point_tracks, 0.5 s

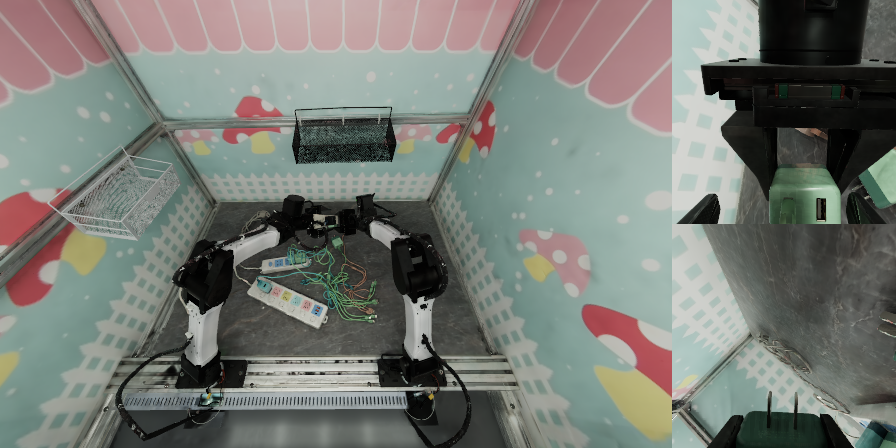R -7 -7 894, -73 1 68, 6 100 4, 41. L -30 -19 853, 74 -11 66, 8 99 7, 70. Camera 795, 0 -63 -77
0: (357.0, 221.8, 0.812)
1: (334.0, 215.2, 0.892)
2: (334.8, 229.6, 0.895)
10: (303.6, 222.4, 0.774)
11: (329.6, 230.4, 0.856)
12: (327.8, 208.3, 0.850)

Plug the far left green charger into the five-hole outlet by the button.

0: (357.1, 221.8, 0.812)
1: (334.4, 220.0, 0.894)
2: (334.6, 224.7, 0.894)
10: (306.8, 224.6, 0.790)
11: (331.3, 232.8, 0.875)
12: (329.6, 211.3, 0.871)
